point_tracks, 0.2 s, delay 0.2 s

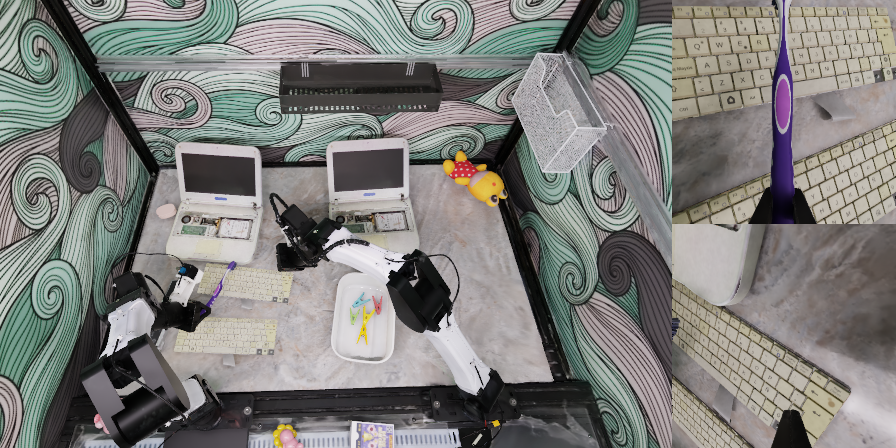R -139 112 1022, -50 39 77, 84 2 54, 0. L -328 215 952, 41 11 91, 90 11 -42, 13. Camera 987, 1 -53 -84
0: (303.7, 250.7, 0.930)
1: (280.6, 266.0, 1.017)
2: (287.4, 265.7, 1.028)
10: (165.4, 315.4, 0.843)
11: (209.5, 311.8, 0.945)
12: (199.6, 309.0, 0.959)

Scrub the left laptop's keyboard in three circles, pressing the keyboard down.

0: (304.9, 249.0, 0.945)
1: (285.1, 270.1, 1.028)
2: (291.7, 269.0, 1.039)
10: (154.9, 318.5, 0.840)
11: (192.1, 311.1, 0.953)
12: (185.3, 309.3, 0.958)
